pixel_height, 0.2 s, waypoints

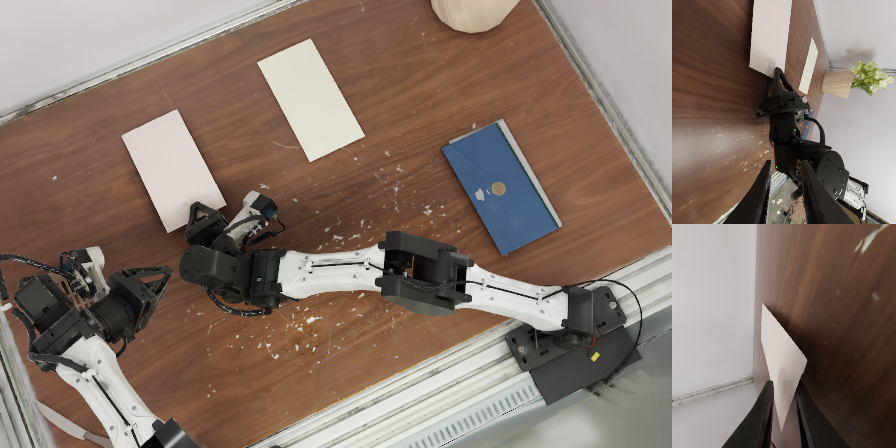R -227 1357 432, -42 45 79, 36 88 -31, 23. L -261 1232 287, 53 57 63, 37 -82 44, 32. Camera 1398, 0 96 29, 100 0 0

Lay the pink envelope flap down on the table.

R205227034502502502501 L162280166500500500501
